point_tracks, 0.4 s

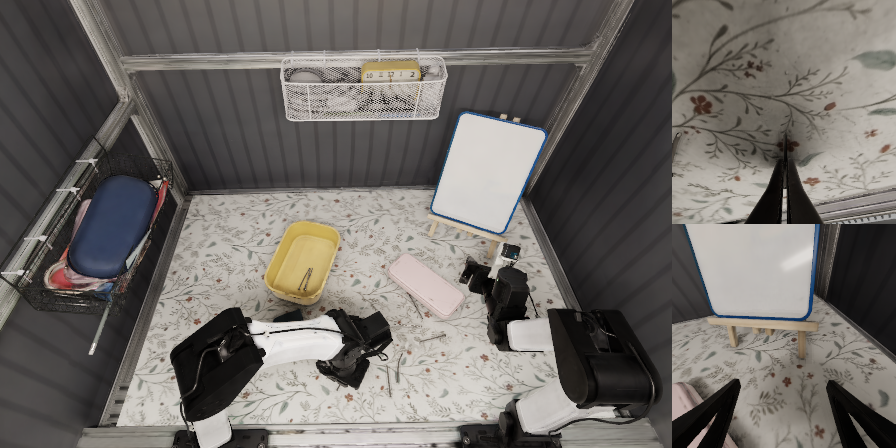R 396 106 926, 18 -50 85, 97 25 -6, 90. L 18 357 836, 2 63 77, 88 35 -31, 2. Camera 890, -2 -62 -78
0: (497.1, 295.9, 0.825)
1: (467.1, 259.5, 0.930)
2: (509.0, 270.3, 0.923)
10: (343.3, 358.6, 0.743)
11: (347.8, 378.2, 0.833)
12: (339.5, 373.6, 0.840)

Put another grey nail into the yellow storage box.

0: (497.1, 295.8, 0.825)
1: (467.1, 259.4, 0.929)
2: (509.0, 270.2, 0.923)
10: (335.9, 327.0, 0.705)
11: (340.9, 350.7, 0.795)
12: (333.0, 346.7, 0.801)
